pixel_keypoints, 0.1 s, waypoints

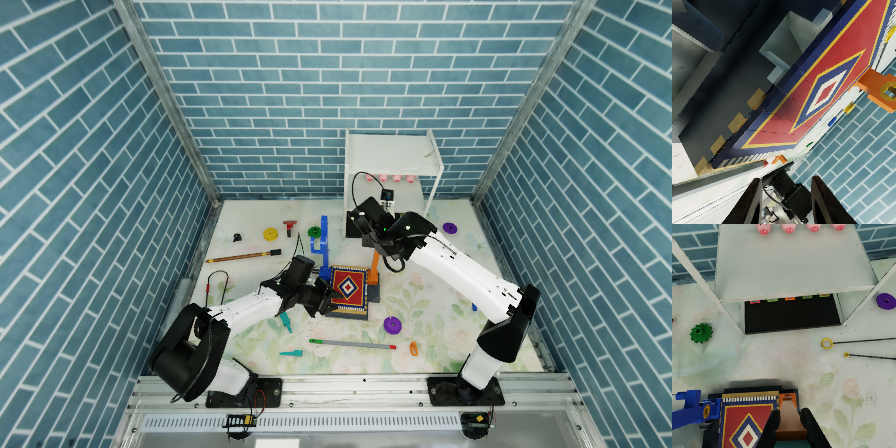R 125 20 771, 10 -11 99, 99 9 -9, 16. L 4 238 850, 75 32 58, 45 -89 -9, 36. Camera 892, 0 -63 -78

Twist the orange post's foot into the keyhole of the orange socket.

R549521500541511499549511501 L456610460483613502467635492
